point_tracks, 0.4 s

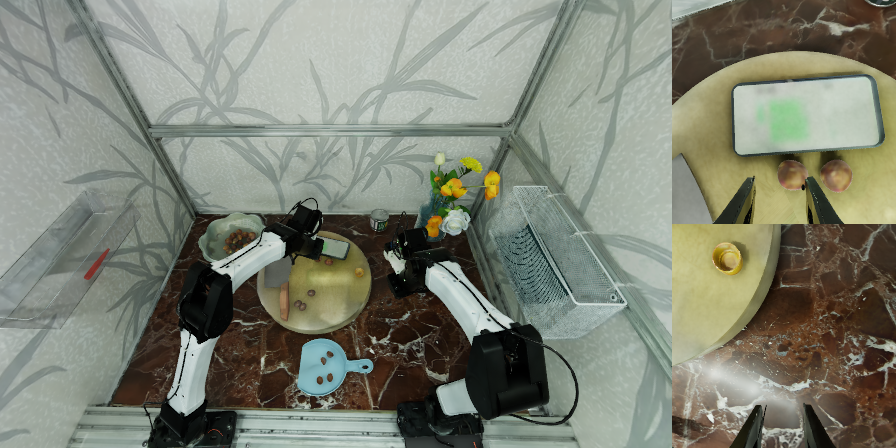R 182 183 841, -11 41 90, 93 -29 24, 31. L -75 82 975, 21 19 96, 93 26 -26, 36. Camera 888, -2 -66 -75
0: (413.3, 277.1, 0.732)
1: (391.2, 290.5, 0.835)
2: (406.5, 284.4, 0.847)
10: (301.8, 244.2, 0.860)
11: (321.1, 250.8, 0.968)
12: (305.9, 246.2, 0.982)

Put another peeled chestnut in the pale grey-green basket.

0: (413.3, 277.1, 0.733)
1: (391.2, 290.4, 0.835)
2: (406.4, 284.5, 0.847)
10: (304.8, 247.3, 0.853)
11: (323.9, 252.6, 0.961)
12: (308.8, 248.0, 0.975)
